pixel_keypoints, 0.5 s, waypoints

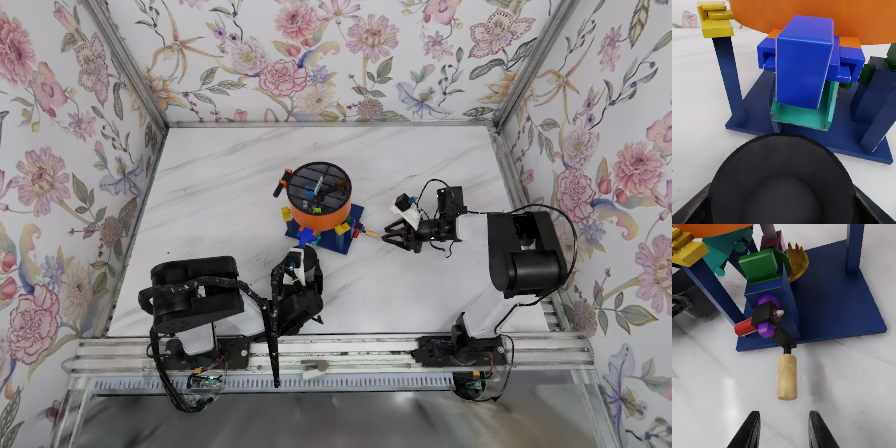R 141 27 963, -86 10 50, 32 -65 68, 30. L -89 101 925, 11 -68 72, 99 9 -6, 79. Camera 903, 0 -50 -87

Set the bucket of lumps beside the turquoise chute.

R596509500550523503554507497 L458616504478560507456556503
